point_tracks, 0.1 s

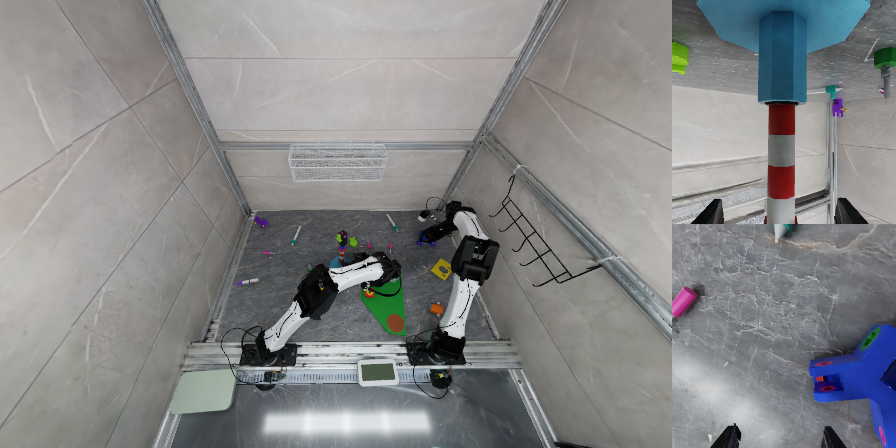R 439 70 1016, -36 43 83, 82 -28 50, 48. L 56 154 874, -52 -22 83, -80 45 -39, 61. Camera 910, 0 -65 -76
0: (444.0, 228.2, 0.917)
1: (420.5, 240.3, 0.999)
2: (428.7, 236.0, 1.034)
10: (367.4, 271.5, 0.775)
11: (341.7, 265.1, 0.859)
12: (356.5, 255.3, 0.890)

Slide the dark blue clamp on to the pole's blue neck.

0: (449.7, 226.6, 0.924)
1: (428.1, 240.2, 1.010)
2: (435.7, 234.2, 1.042)
10: (367.4, 271.5, 0.775)
11: (341.7, 265.1, 0.859)
12: (356.5, 255.2, 0.890)
